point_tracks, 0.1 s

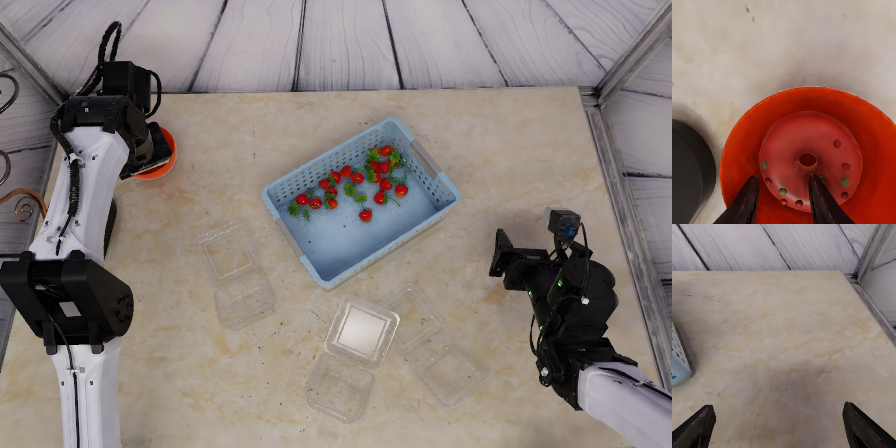R 320 23 711, 8 -66 74, 100 5 -6, 87. L -364 -118 806, -32 9 94, 84 -43 33, 35. Camera 761, 0 -37 -93
0: (550.8, 294.9, 0.622)
1: (496.6, 236.1, 0.714)
2: (562.8, 239.4, 0.708)
10: (133.1, 143.3, 0.692)
11: (155.7, 155.3, 0.814)
12: (126.8, 166.3, 0.797)

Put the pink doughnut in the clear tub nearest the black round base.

10: (132.4, 142.3, 0.698)
11: (155.6, 152.7, 0.820)
12: (127.5, 164.2, 0.804)
